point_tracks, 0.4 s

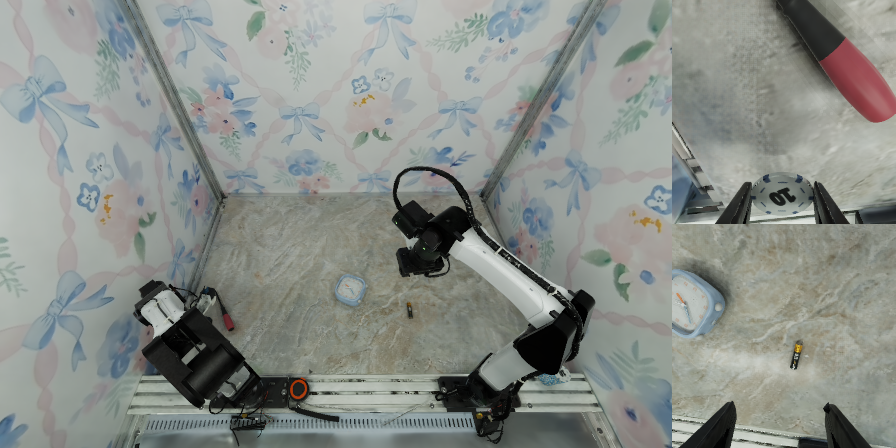R 206 123 754, -1 47 88, 99 -14 9, 54. L -392 323 802, -1 62 78, 98 17 -12, 39. Camera 875, 0 -63 -77
0: (425.0, 252.4, 0.648)
1: (398.8, 271.4, 0.751)
2: (424.9, 267.3, 0.757)
10: (183.0, 321.3, 0.708)
11: (209.8, 338.0, 0.799)
12: (191.0, 333.7, 0.805)

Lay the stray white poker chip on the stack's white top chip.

0: (424.9, 252.6, 0.648)
1: (398.9, 271.5, 0.751)
2: (424.6, 267.4, 0.757)
10: (209.9, 316.7, 0.701)
11: (233.8, 334.3, 0.790)
12: (216.0, 330.9, 0.797)
